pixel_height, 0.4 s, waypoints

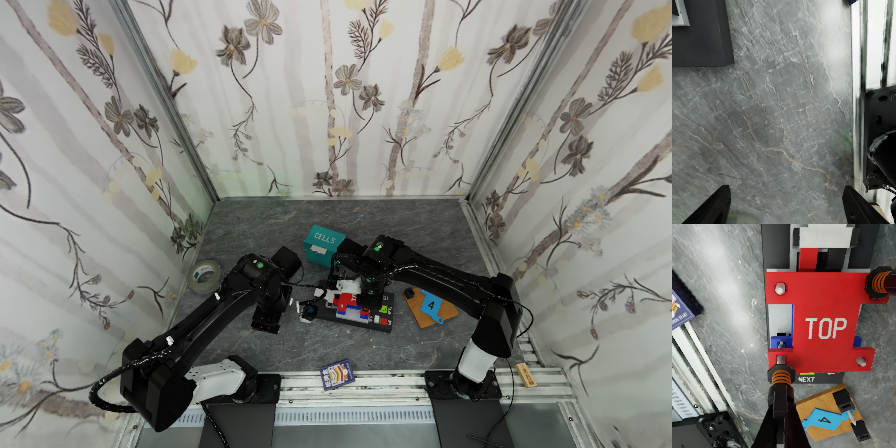R 92 743 322, -1 100 0, 20 0 98, 7. L -163 750 281, -2 100 -1, -20 -1 -98, 80. Camera 908, 0 78 63, 100 0 0

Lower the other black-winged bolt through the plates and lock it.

R368302160500500500493 L277316158500500500499
